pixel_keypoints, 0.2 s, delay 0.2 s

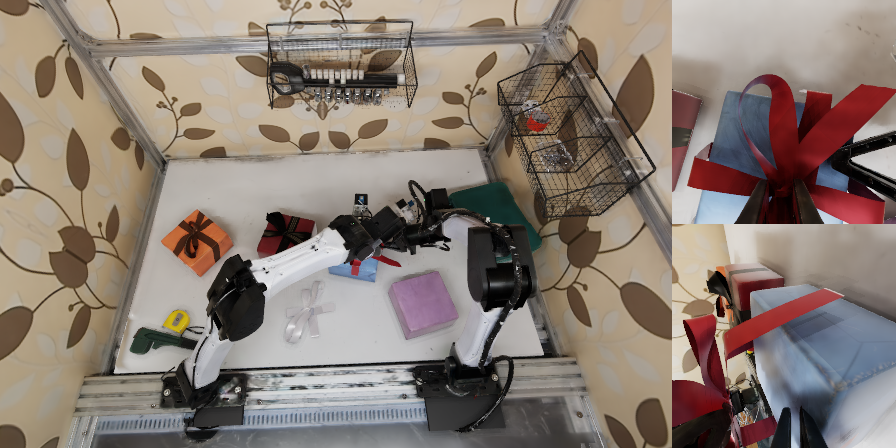R 117 49 972, -88 20 43, 48 49 73, 6. L 59 41 927, 3 -4 100, 100 2 -3, 16. Camera 951, -2 -50 -86

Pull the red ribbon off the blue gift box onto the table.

R585515501542525507544530501 L525514439526511448518511447
